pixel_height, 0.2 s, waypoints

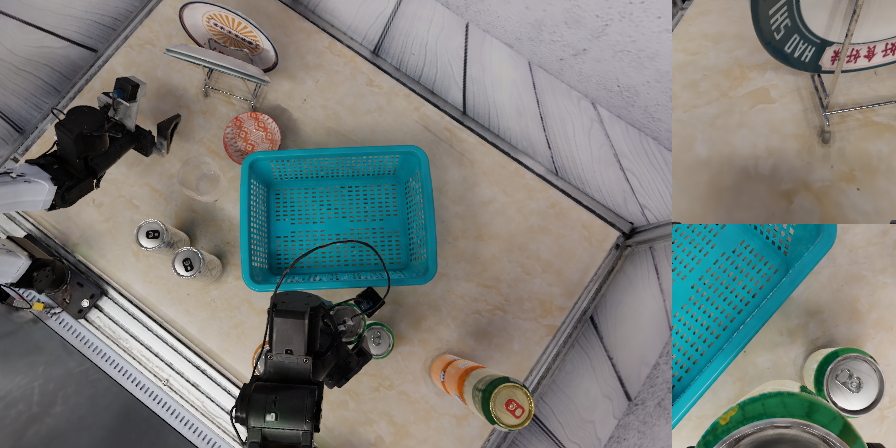R 10 742 -20, 38 86 34, 68 -1 -74, 66. L -360 876 395, 41 48 77, 87 6 -50, 88. Camera 960, 0 98 18, 100 0 0

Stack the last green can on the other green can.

R346333231507504495485 L155108085500500500500
